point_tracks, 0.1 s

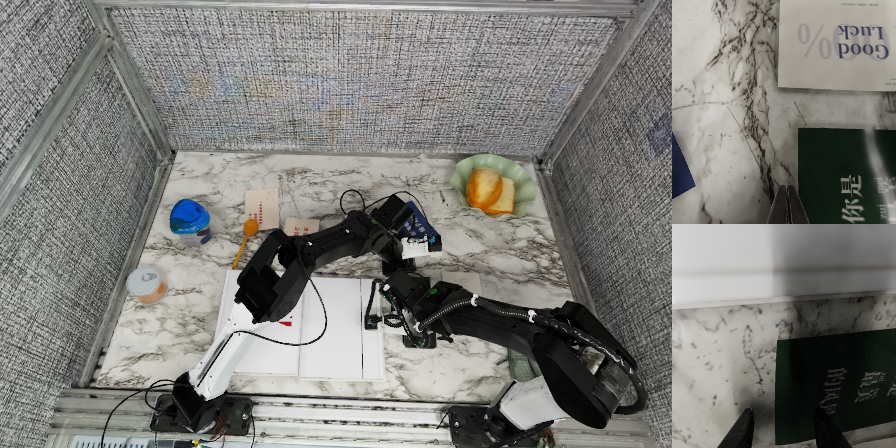R 179 239 934, 4 36 93, 3 -93 36, 38. L 189 109 1014, 60 47 65, -3 82 -57, 0. Camera 933, 0 -56 -83
0: (422.3, 320.5, 0.822)
1: (414.4, 341.0, 0.923)
2: (413.5, 315.1, 0.944)
10: (386.5, 246.9, 0.936)
11: (411.9, 271.3, 1.008)
12: (411.4, 264.2, 1.019)

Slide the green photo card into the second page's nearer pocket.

0: (421.9, 319.2, 0.829)
1: (413.7, 339.5, 0.930)
2: (412.9, 313.0, 0.951)
10: (385.7, 250.6, 0.950)
11: (410.7, 274.5, 1.022)
12: (410.2, 267.5, 1.033)
